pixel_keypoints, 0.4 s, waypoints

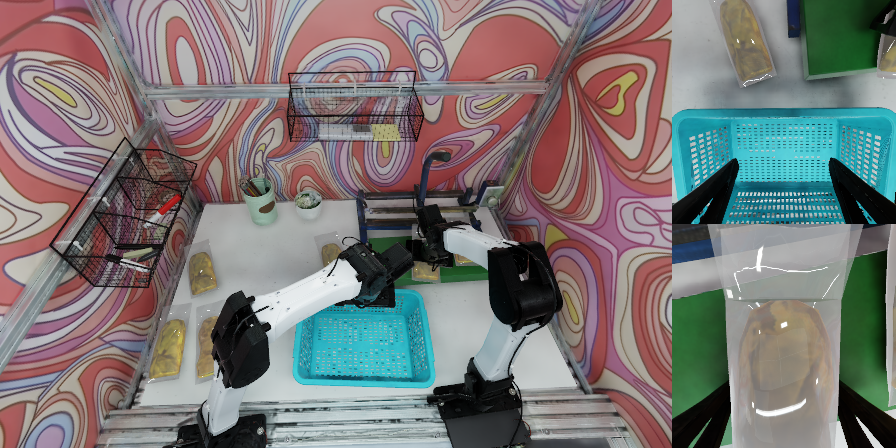R 277 109 989, 7 34 94, 99 12 -12, 92. L 69 183 799, 2 37 93, 100 2 -3, 92. Camera 880, -1 -66 -75

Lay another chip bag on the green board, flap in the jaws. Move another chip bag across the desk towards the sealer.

R596537499577549496599553502 L531595501549609500505607501
